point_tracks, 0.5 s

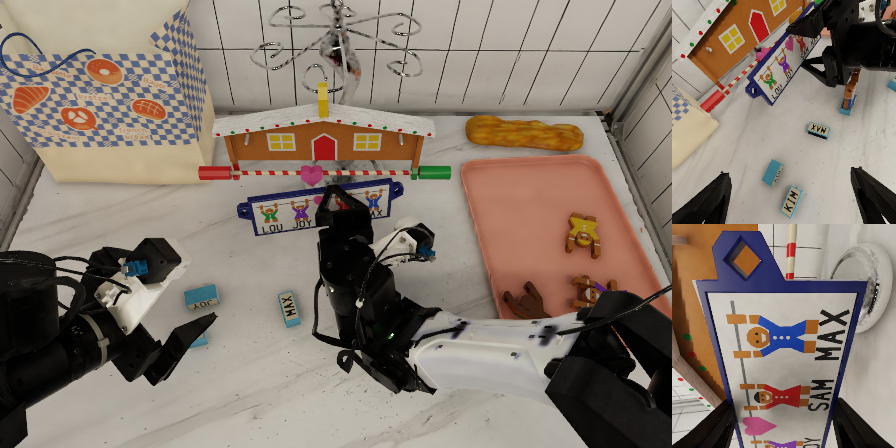R -1 -17 677, -17 -71 68, 2 69 73, 69. L -175 76 544, 50 -27 83, 68 71 -18, 86. Camera 714, 1 -56 -83
0: (352.0, 280.6, 0.595)
1: (334.4, 187.6, 0.644)
2: (335.9, 233.4, 0.709)
10: (77.3, 343.2, 0.445)
11: (208.7, 328.4, 0.534)
12: (148.9, 257.4, 0.553)

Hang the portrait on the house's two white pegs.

0: (336.4, 272.1, 0.606)
1: (335.7, 186.3, 0.660)
2: (335.8, 209.8, 0.699)
10: (81.2, 349.4, 0.455)
11: (209.1, 333.0, 0.545)
12: (149.2, 265.1, 0.565)
